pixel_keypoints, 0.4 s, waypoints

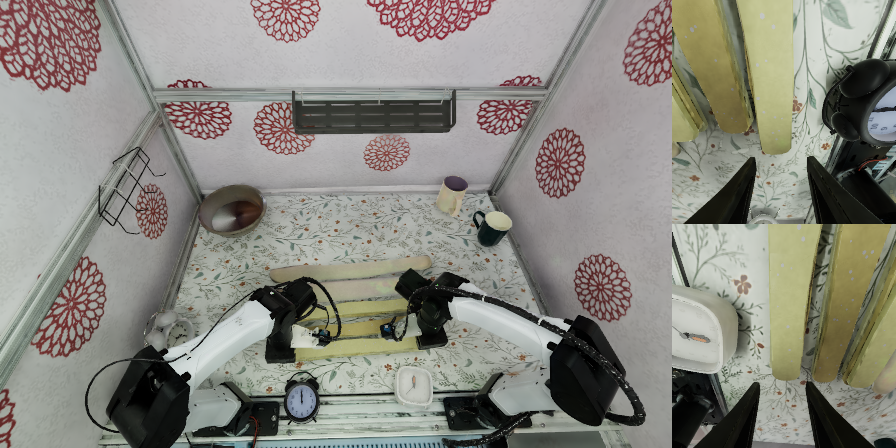R 225 296 822, 3 65 76, -14 -75 64, 48. L -133 323 801, -4 66 75, 5 75 -65, 49. Camera 892, 0 -63 -77

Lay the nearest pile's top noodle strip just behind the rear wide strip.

R594640501587685506581651499 L446660523452704529452668519
